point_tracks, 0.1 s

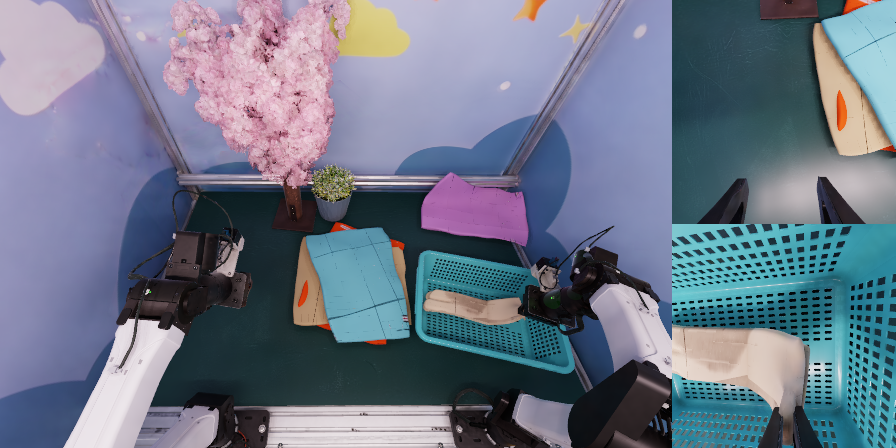R 461 214 704, -9 41 91, 95 32 -6, 9. L -219 131 639, 8 11 99, 99 13 -9, 51. Camera 793, 1 -63 -77
0: (563.9, 303.4, 0.595)
1: (518.6, 309.5, 0.704)
2: (530.4, 313.5, 0.703)
10: (209.6, 289.6, 0.520)
11: (252.7, 285.5, 0.636)
12: (222.0, 280.8, 0.643)

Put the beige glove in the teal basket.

0: (559.6, 306.7, 0.611)
1: (527.5, 308.8, 0.725)
2: (536.3, 310.6, 0.720)
10: (209.6, 289.6, 0.520)
11: (252.9, 285.4, 0.636)
12: (221.8, 280.7, 0.642)
